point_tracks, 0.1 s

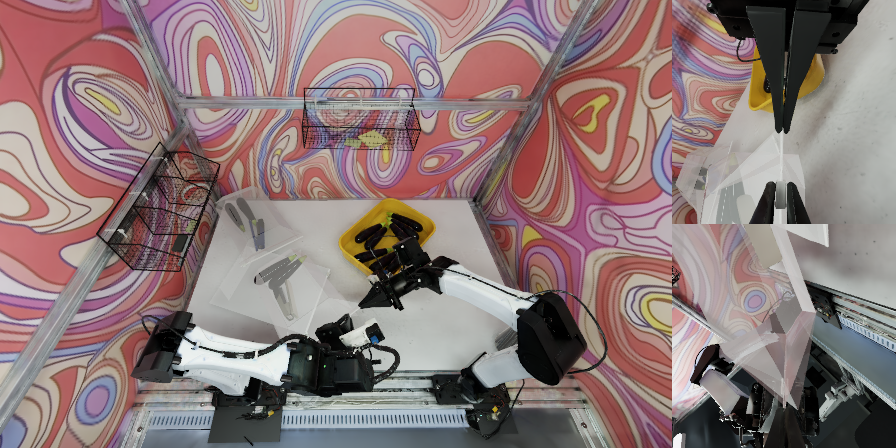R 74 214 732, -88 47 -2, 46 86 24, 2. L 28 247 706, 30 -39 87, 50 84 20, 7. Camera 892, 0 -64 -77
0: (403.5, 282.8, 0.734)
1: (362.2, 301.1, 0.730)
2: (365.7, 307.6, 0.735)
10: (331.9, 358.0, 0.602)
11: (349.3, 324.2, 0.709)
12: (344.2, 316.1, 0.704)

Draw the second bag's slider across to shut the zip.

0: (415.4, 268.4, 0.764)
1: (374.8, 283.6, 0.779)
2: (377.8, 289.0, 0.785)
10: (312.0, 371.1, 0.607)
11: (327.1, 334.6, 0.718)
12: (323.1, 328.9, 0.713)
